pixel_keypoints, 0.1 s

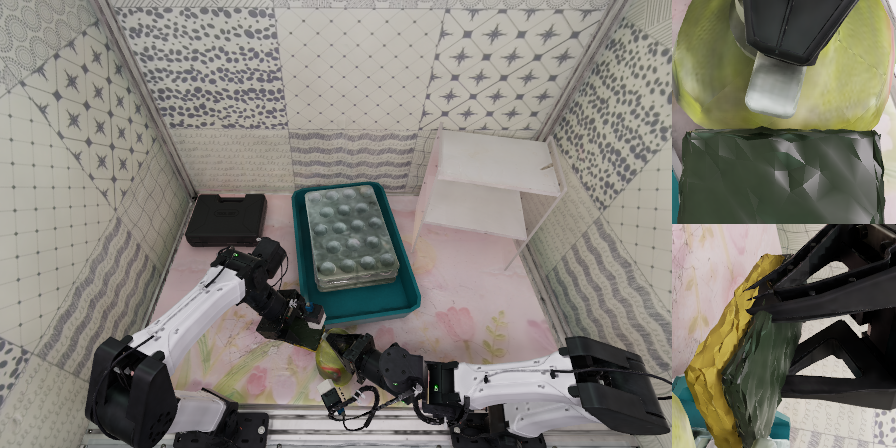R -6 248 711, -78 -28 56, -20 -74 -64, 2. L -80 240 747, 53 68 51, -33 72 -61, 51. Camera 884, 0 -64 -77

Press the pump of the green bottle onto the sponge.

R550710460503674478498659464 L427612504455676507467637501
